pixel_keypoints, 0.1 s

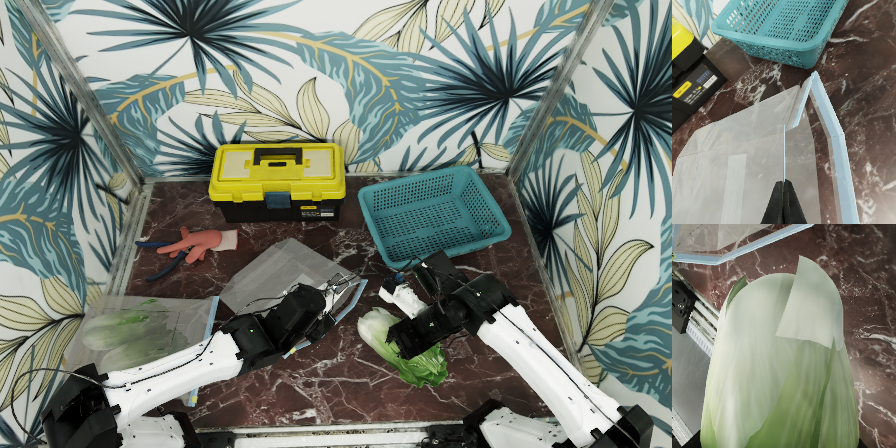R 121 233 807, -49 54 69, 72 -20 67, 61. L -24 162 877, 40 -19 90, 68 72 -15, 1. Camera 996, 1 -56 -83

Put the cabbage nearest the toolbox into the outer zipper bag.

R602643490546687487568664487 L461648500491617501486610499
